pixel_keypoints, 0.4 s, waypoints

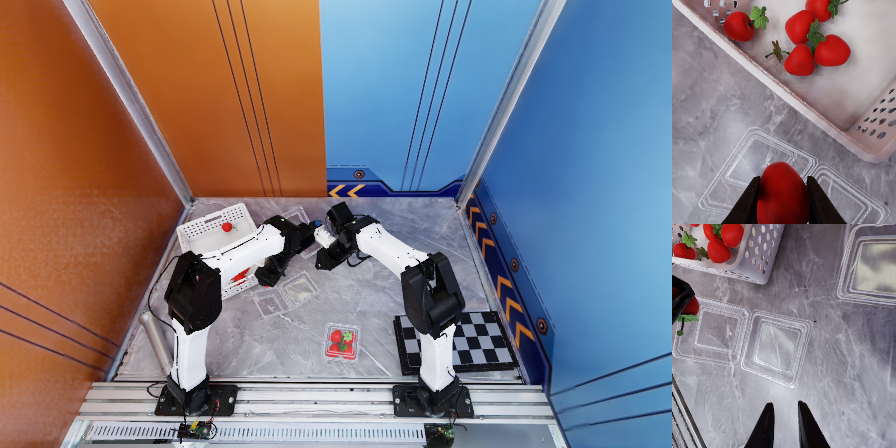R -47 126 890, -54 50 67, 61 -31 73, 18. L -215 164 875, -45 54 71, 34 -63 70, 33. Camera 892, -1 -65 -76

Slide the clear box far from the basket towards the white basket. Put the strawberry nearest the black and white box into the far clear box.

R506536501482564506488559496 L444563506433585495426601499
